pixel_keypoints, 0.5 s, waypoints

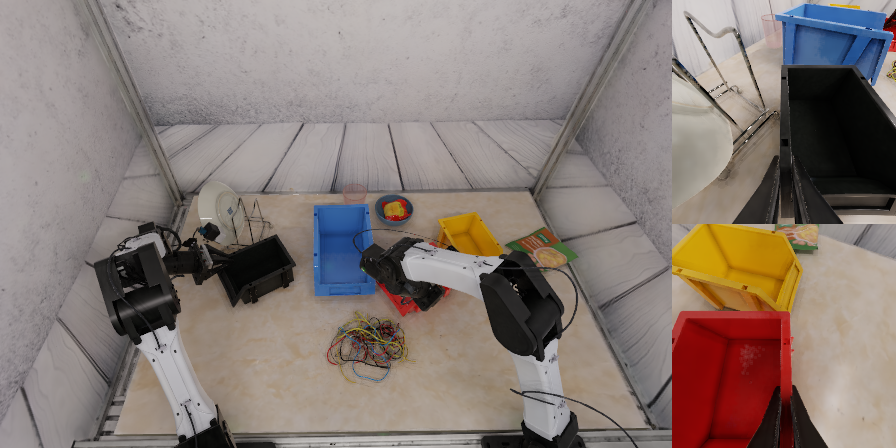R 239 158 920, 60 22 77, 50 64 -58, 10. L -283 96 986, 75 2 66, 50 63 -59, 10. Camera 867, 0 -66 -75

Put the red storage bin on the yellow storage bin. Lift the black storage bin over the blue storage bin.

R597559397616565404622576409 L339520385391520402388513397
